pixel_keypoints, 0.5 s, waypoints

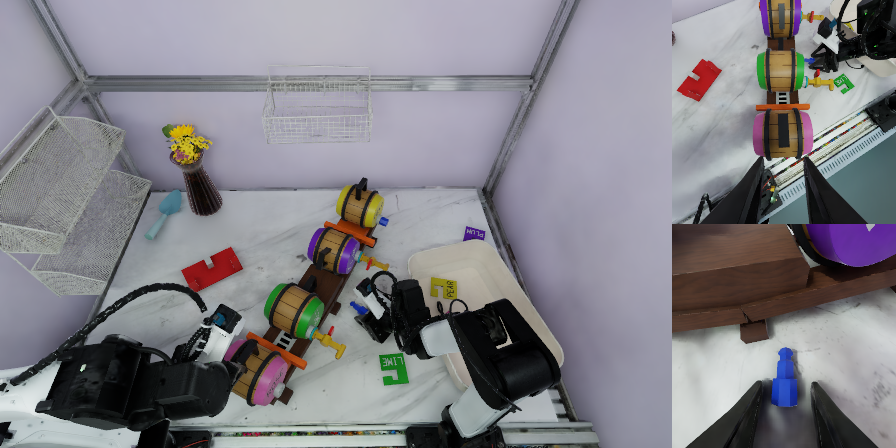R 75 227 941, -56 2 83, 67 -58 47, 46. L -181 240 623, 30 12 95, 88 36 -32, 40. Camera 884, 0 -64 -77

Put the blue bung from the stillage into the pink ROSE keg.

R561645500519646498537618503 L345740501409724498380696502
